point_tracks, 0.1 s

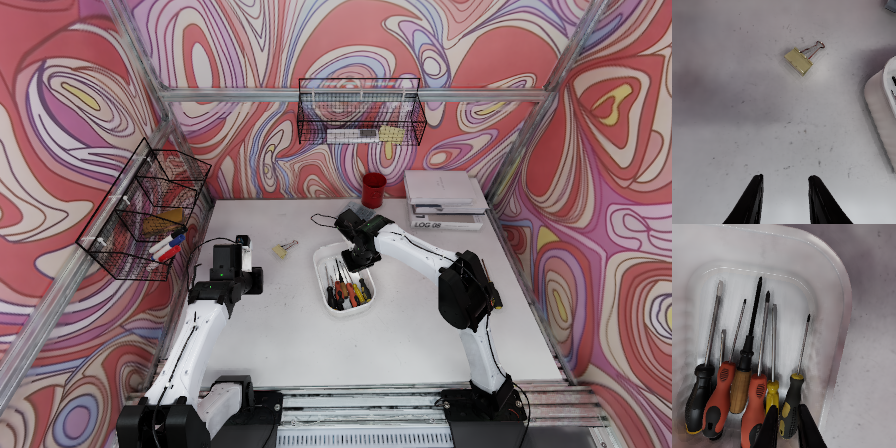R 66 131 937, -8 46 88, 92 -31 24, 14. L -232 145 834, 1 1 100, 100 -1 -1, 30. Camera 898, 0 -64 -77
0: (363.2, 251.2, 0.831)
1: (352.3, 267.8, 0.933)
2: (362.0, 264.1, 0.941)
10: (238.2, 284.3, 0.714)
11: (261.7, 276.1, 0.834)
12: (243.6, 276.2, 0.835)

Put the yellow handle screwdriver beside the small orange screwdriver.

0: (359.6, 250.7, 0.829)
1: (348.7, 266.6, 0.932)
2: (358.7, 263.0, 0.940)
10: (238.3, 284.3, 0.714)
11: (261.7, 276.1, 0.834)
12: (243.6, 276.2, 0.835)
